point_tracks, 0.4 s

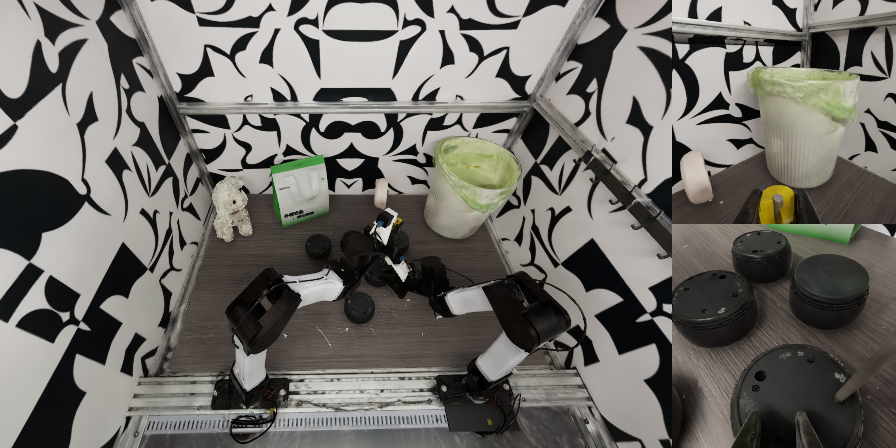R 162 168 950, -71 -12 69, 60 -61 52, 22. L 174 -2 813, 67 -62 41, 74 53 -41, 22. Camera 898, 2 -63 -78
0: (417.3, 283.9, 0.867)
1: (381.3, 278.7, 0.939)
2: (387.8, 270.0, 0.961)
10: (370.8, 251.0, 0.764)
11: (403.0, 227.1, 0.804)
12: (390.8, 219.4, 0.821)

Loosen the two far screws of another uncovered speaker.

0: (418.8, 286.6, 0.870)
1: (383.5, 282.4, 0.945)
2: (390.0, 273.9, 0.967)
10: (364.5, 251.5, 0.769)
11: (393.5, 224.3, 0.809)
12: (387.7, 220.9, 0.818)
